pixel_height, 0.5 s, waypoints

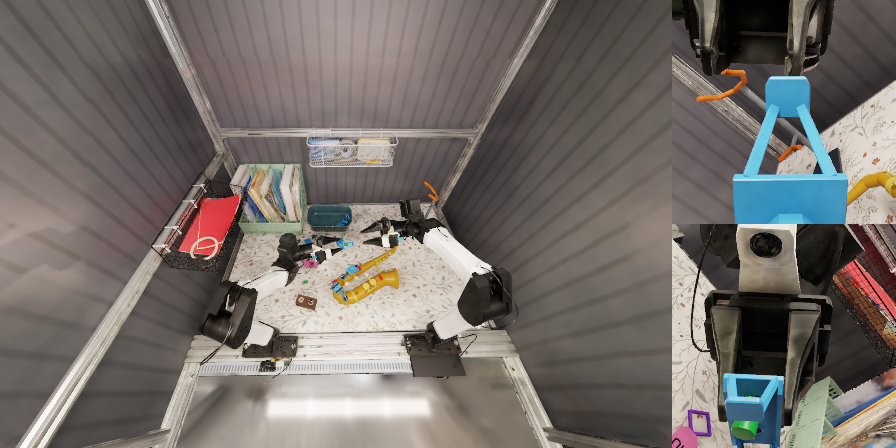R 101 587 418, -98 15 -15, -21 -76 62, 33. L 2 636 419, 97 -3 24, 19 73 -66, 31. Camera 897, -1 77 63, 100 1 0

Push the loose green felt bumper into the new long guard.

R348251222462502462501 L327225296506500500469
